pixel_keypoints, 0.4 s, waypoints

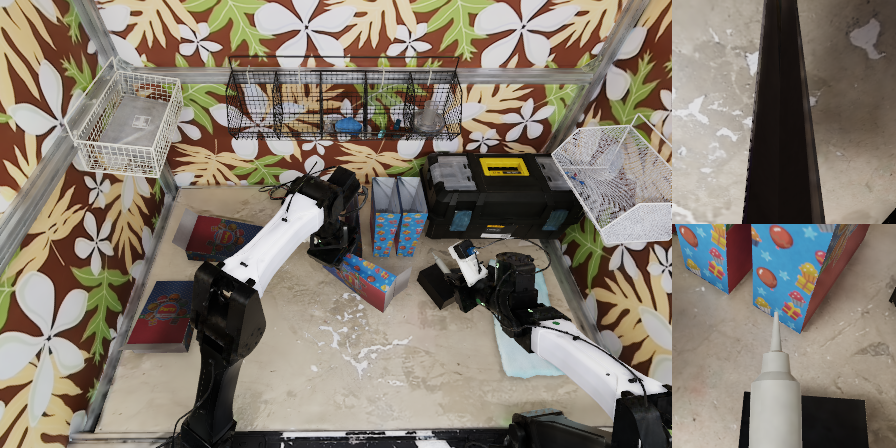R 268 120 869, -39 -21 90, 85 -45 27, 17. L 11 85 844, 22 58 78, 56 -73 39, 26. Camera 878, 0 -62 -78

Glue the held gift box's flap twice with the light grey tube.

R644594554606581555616575553 L497511467514544471500562482
